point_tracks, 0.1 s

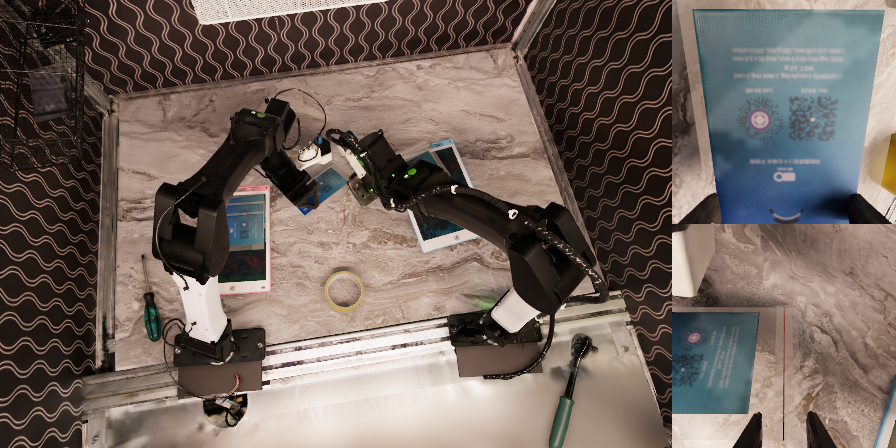R 53 -103 895, -32 -16 93, 78 -60 17, 27. L -71 -64 902, 41 48 77, 57 53 -63, 75. Camera 918, -2 -31 -95
0: (381.8, 182.1, 0.783)
1: (351.1, 184.9, 0.891)
2: (366.9, 173.0, 0.899)
10: (278.1, 165.0, 0.809)
11: (316.4, 206.7, 0.872)
12: (294.8, 186.6, 0.932)

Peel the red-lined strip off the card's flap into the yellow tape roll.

0: (382.0, 182.4, 0.784)
1: (352.4, 184.2, 0.892)
2: (366.5, 173.4, 0.899)
10: (278.1, 165.0, 0.809)
11: (314.8, 205.2, 0.876)
12: (296.3, 187.9, 0.928)
